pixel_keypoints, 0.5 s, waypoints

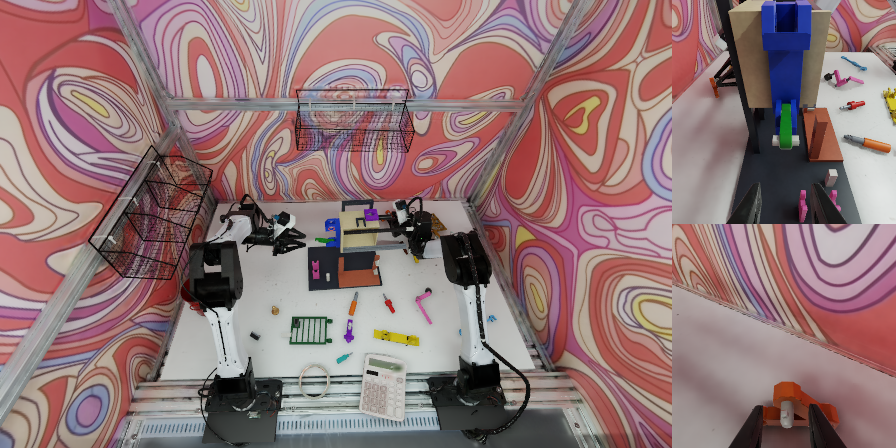R 225 -34 1129, -47 -49 73, 86 -43 27, 29. L -112 54 900, 96 12 27, 8 77 -63, 31. Camera 890, 1 -64 -77

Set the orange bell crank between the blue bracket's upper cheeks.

R576506484553485488558482482 L429518500466536496466513503
